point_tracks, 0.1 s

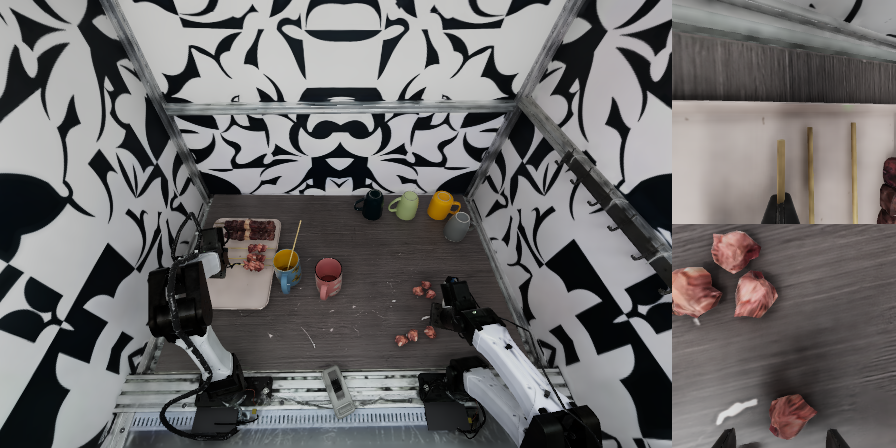R 327 285 880, 7 25 97, 99 14 -10, 52. L -426 140 1000, -42 17 89, 3 -98 20, 3. Camera 909, 1 -62 -78
0: (454.4, 318.6, 0.764)
1: (429.6, 313.8, 0.884)
2: (453.2, 317.7, 0.877)
10: (216.5, 262.0, 0.893)
11: (215.4, 260.6, 1.002)
12: (214.7, 267.1, 0.998)

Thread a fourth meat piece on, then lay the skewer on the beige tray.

0: (454.4, 318.5, 0.765)
1: (429.6, 313.8, 0.884)
2: (453.2, 317.7, 0.877)
10: (216.5, 263.3, 0.896)
11: (215.6, 263.5, 1.005)
12: (214.9, 269.2, 1.000)
